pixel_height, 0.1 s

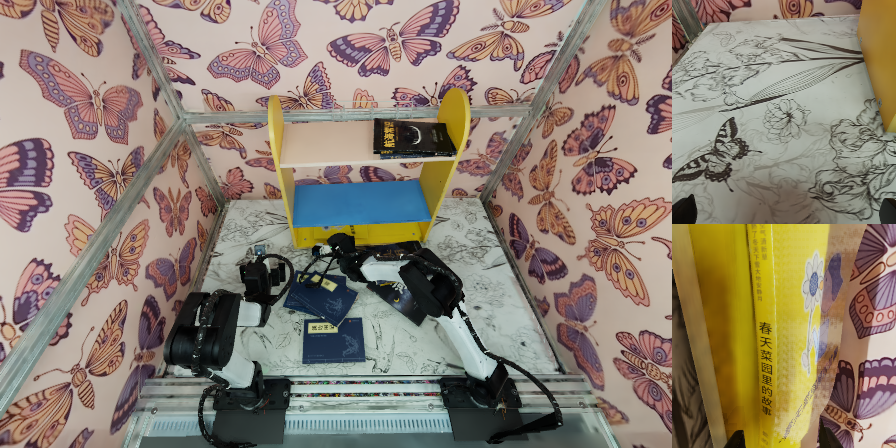R 14 836 615, -7 46 88, -3 -89 46, 36. L -255 804 498, -16 40 90, 99 11 13, 94. Camera 883, -1 77 64, 100 2 0

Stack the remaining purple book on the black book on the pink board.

R345246047496502496501 L265263079
